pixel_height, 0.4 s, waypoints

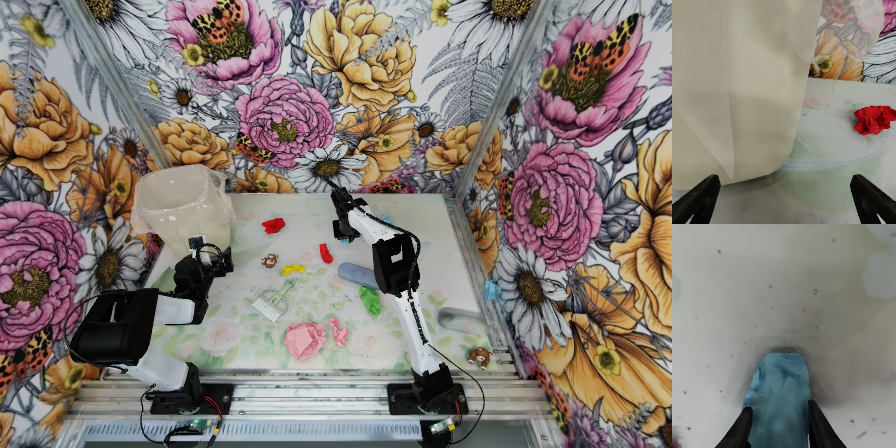R 35 861 660, -3 94 34, 99 -2 13, 36. L -399 775 528, -8 26 96, 100 -4 9, 94. Camera 878, 0 77 64, 100 0 0

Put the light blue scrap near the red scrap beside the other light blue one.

R385215096509522502464 L214252103500500500501
